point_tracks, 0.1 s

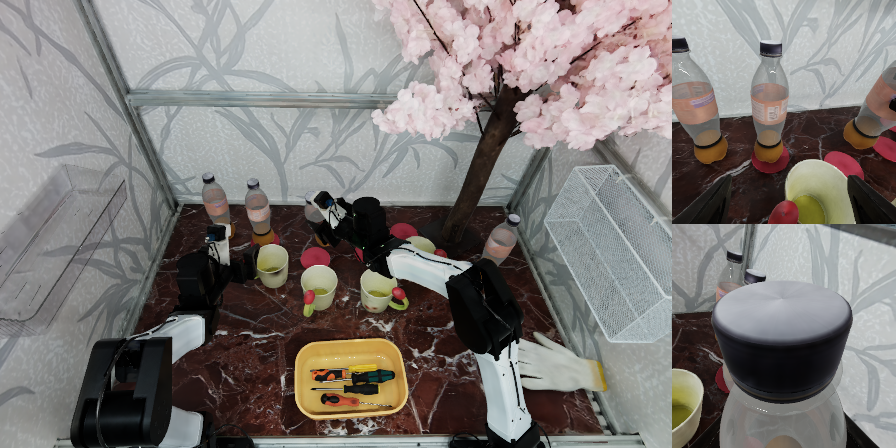R -47 -27 938, -71 -37 60, 61 -74 27, 62. L -236 55 891, 24 -58 78, 97 13 -21, 84. Camera 886, 2 -67 -74
0: (352.1, 231.2, 0.866)
1: (307.8, 225.3, 0.927)
2: (327.7, 201.9, 0.949)
10: (215.1, 280.4, 0.798)
11: (259.3, 249.4, 0.881)
12: (220.6, 243.2, 0.902)

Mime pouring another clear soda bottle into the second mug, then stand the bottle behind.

0: (349.4, 228.1, 0.872)
1: (309.6, 216.6, 0.935)
2: (320.5, 207.6, 0.954)
10: (206.9, 274.5, 0.817)
11: (250.2, 243.7, 0.902)
12: (208.9, 238.5, 0.919)
